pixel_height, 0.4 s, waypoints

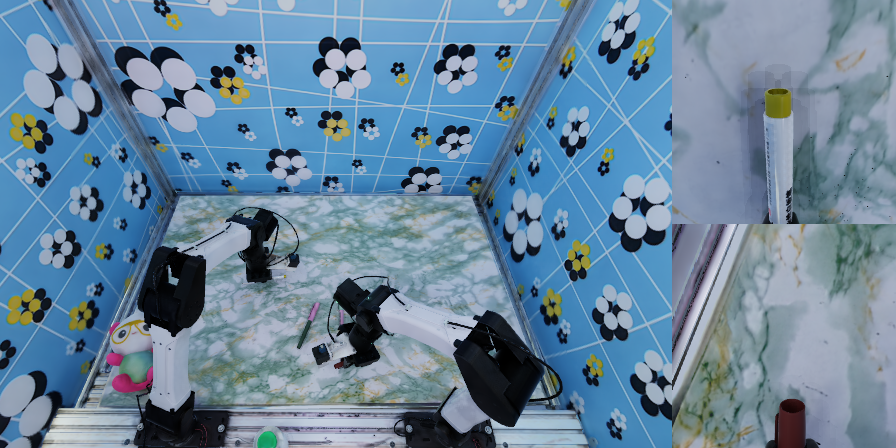R 28 839 237, -32 91 -26, -41 11 91, 12. L -217 870 484, 0 100 -1, 19 -1 -98, 9. Camera 895, 0 78 62, 100 0 0

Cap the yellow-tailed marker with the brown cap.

R328363071441577511488 L267290071507417491491
